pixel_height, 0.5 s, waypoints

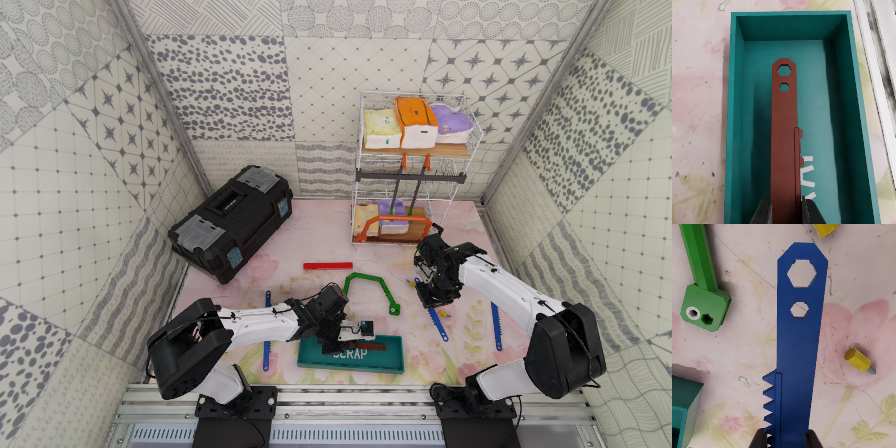R 277 785 347, -1 100 0, 97 1 25, 21. L 55 835 251, 61 79 -8, -9 -3 -100, 18. Camera 894, 1 78 63, 100 -1 0

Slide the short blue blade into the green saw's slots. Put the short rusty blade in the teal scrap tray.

R430304109500500500479 L350350041503496497482
